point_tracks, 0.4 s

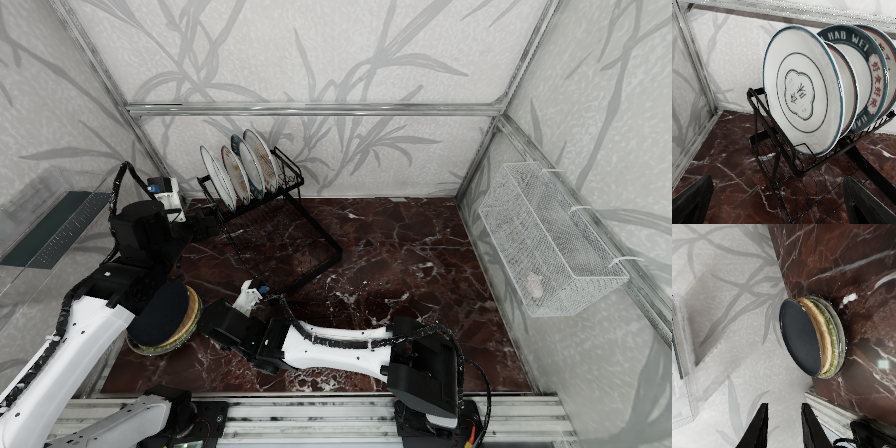R -292 204 609, -76 -8 64, 36 78 52, 24. L -333 -30 622, -8 -52 85, 99 -15 0, 94. Camera 795, 0 -64 -77
0: (236.0, 330.8, 0.532)
1: (203.0, 307.2, 0.598)
2: (214.5, 318.6, 0.621)
10: (171.5, 240.7, 0.521)
11: (218.2, 207.7, 0.623)
12: (170.2, 214.8, 0.622)

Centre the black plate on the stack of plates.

0: (271.5, 336.4, 0.546)
1: (235.4, 300.5, 0.615)
2: (261.9, 332.1, 0.662)
10: (171.5, 240.7, 0.521)
11: (218.5, 207.7, 0.623)
12: (169.9, 214.9, 0.622)
